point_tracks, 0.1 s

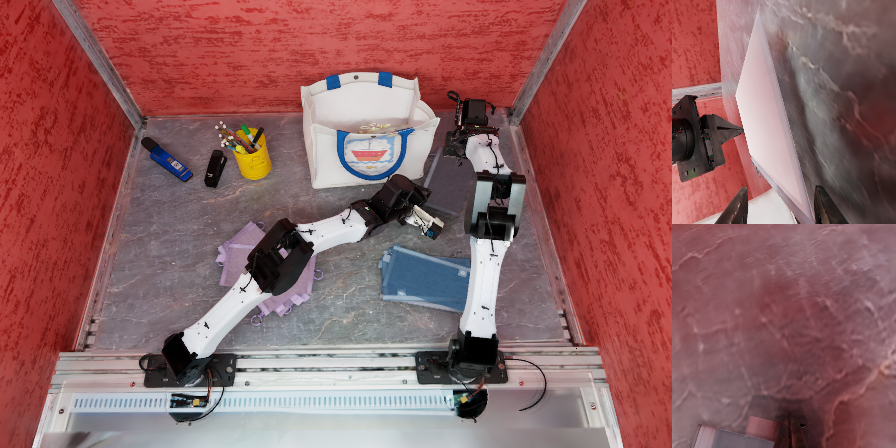R 358 -221 1207, 10 -8 99, 98 15 -9, 0. L 235 -72 1105, 70 -26 66, -38 65 65, 39. Camera 982, -1 -47 -88
0: (466.5, 144.0, 1.087)
1: (454.3, 148.3, 1.207)
2: (461.2, 149.2, 1.206)
10: (396.5, 207.6, 1.025)
11: (417.8, 204.9, 1.125)
12: (429.3, 189.6, 1.086)

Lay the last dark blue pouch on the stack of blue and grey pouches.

0: (466.3, 145.9, 1.089)
1: (453.9, 151.4, 1.209)
2: (460.8, 152.2, 1.208)
10: (401.9, 205.2, 1.032)
11: (422.0, 204.2, 1.132)
12: (433.9, 188.4, 1.095)
